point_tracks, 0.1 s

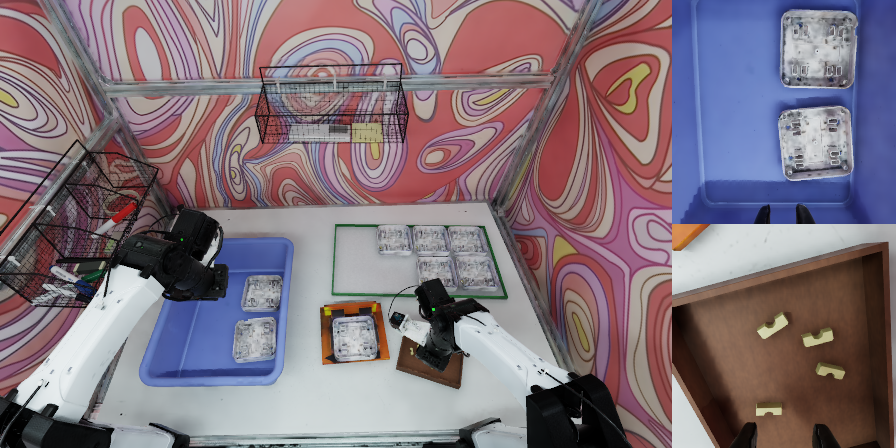R 228 307 817, 5 57 82, 55 -70 45, 27. L -260 141 736, 2 38 93, 100 -2 -1, 14. Camera 873, -3 -66 -75
0: (442.4, 338.5, 0.718)
1: (427.9, 362.1, 0.806)
2: (436.4, 344.8, 0.827)
10: (191.7, 276.6, 0.625)
11: (222.2, 289.7, 0.736)
12: (206.6, 290.0, 0.736)

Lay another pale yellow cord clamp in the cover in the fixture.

0: (442.4, 338.5, 0.718)
1: (427.8, 362.2, 0.806)
2: (436.4, 344.6, 0.828)
